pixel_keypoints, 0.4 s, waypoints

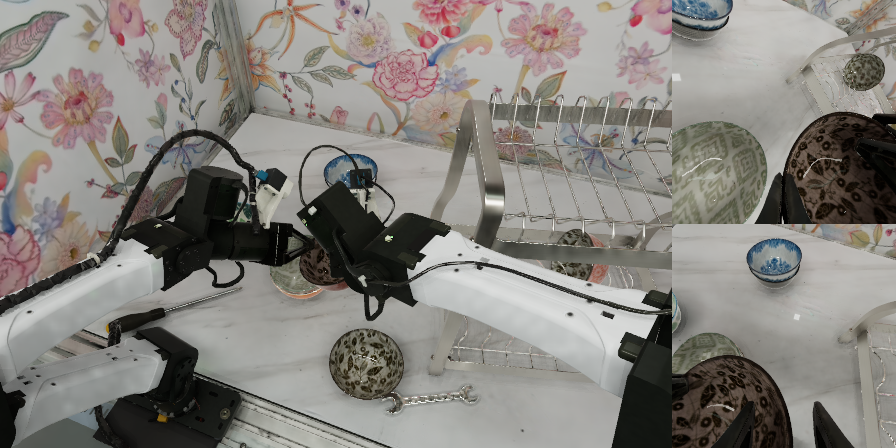R 46 30 673, 6 -11 99, 100 -5 -6, 41. L -48 34 710, 77 7 63, 63 4 -78, 4. Camera 717, -2 -65 -76

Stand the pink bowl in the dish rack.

R531549501524529499537527503 L405525499474532503468531497
